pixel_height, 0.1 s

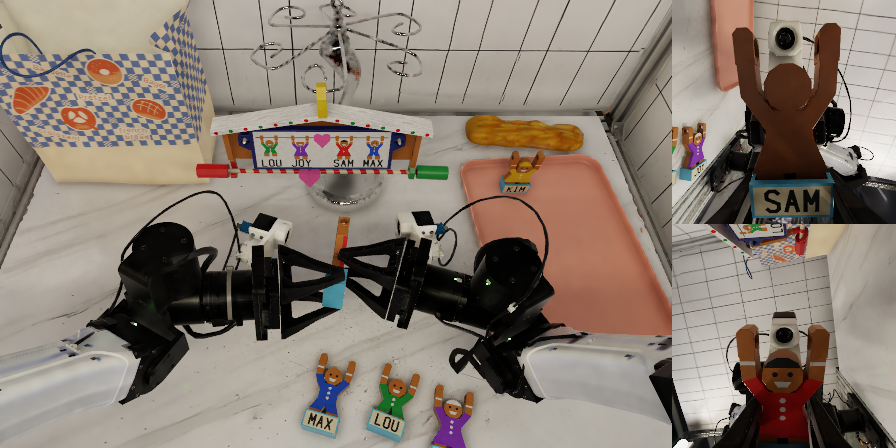R 19 521 288, -96 -1 29, -7 98 -17, 35. L 0 514 252, 99 8 11, 7 -99 16, 47. Camera 714, 1 83 56, 100 -1 0

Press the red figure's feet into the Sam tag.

R345271192501496500465 L330292199499493501456
